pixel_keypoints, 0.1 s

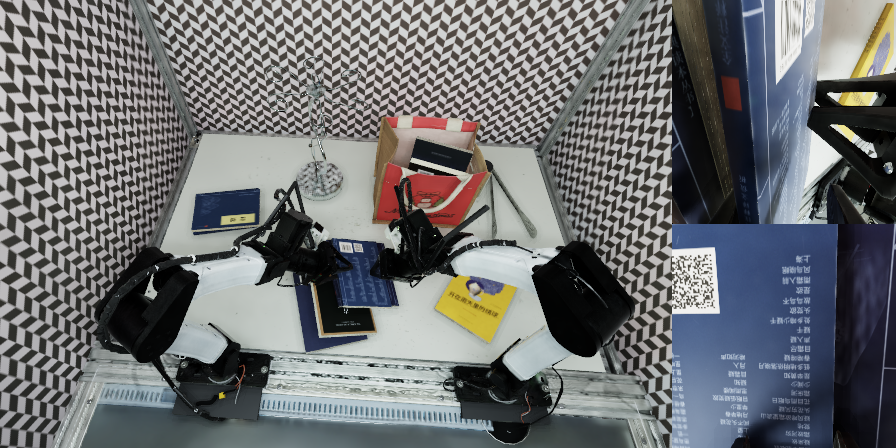R 110 119 903, -51 32 80, 86 18 48, 35. L 17 109 869, 78 25 57, 60 -54 -59, 34. Camera 867, 0 -55 -83

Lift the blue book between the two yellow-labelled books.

R569551492528566491543570489 L464554502511562506505570487
